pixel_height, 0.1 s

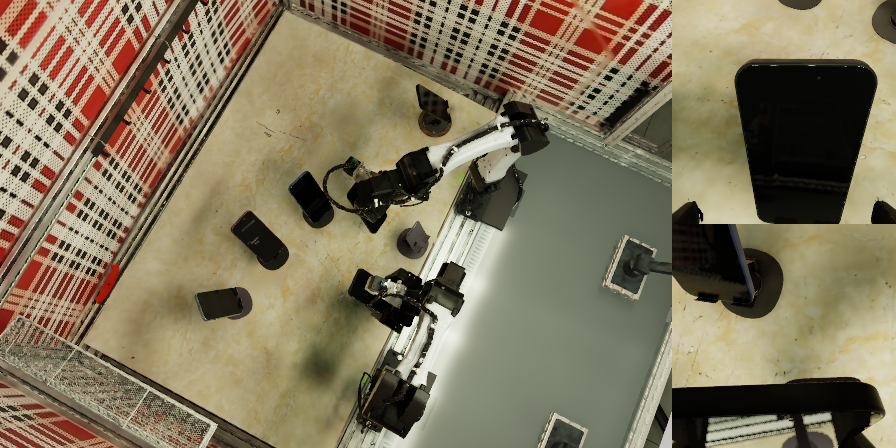R 76 1416 426, -42 91 6, 57 21 80, 71. L 114 1411 183, -62 76 22, 38 4 93, 93. Camera 1563, 0 97 25, 100 0 0

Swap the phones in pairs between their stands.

R366201146500500500459 L378289153504504494501
